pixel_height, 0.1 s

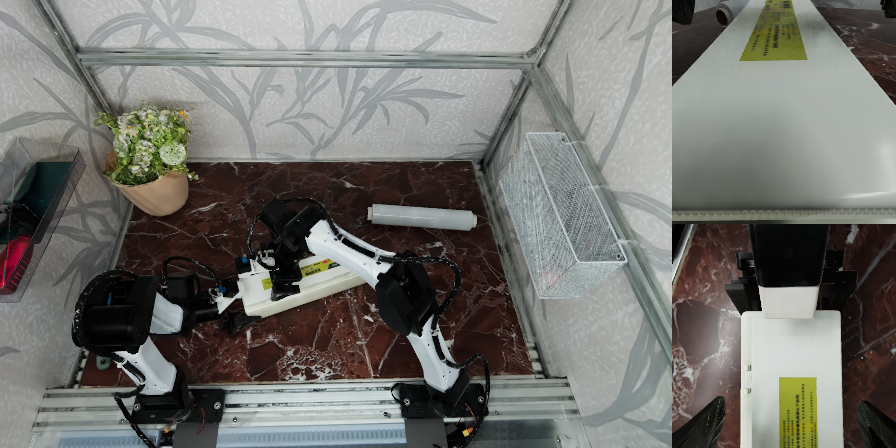R -136 874 397, -45 88 -18, -32 2 95, 94. L -195 968 375, 87 36 32, 34 0 -94, 84. Camera 991, 2 84 54, 100 -3 0

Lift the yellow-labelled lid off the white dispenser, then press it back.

R271280117500500501501 L252303023500500500459
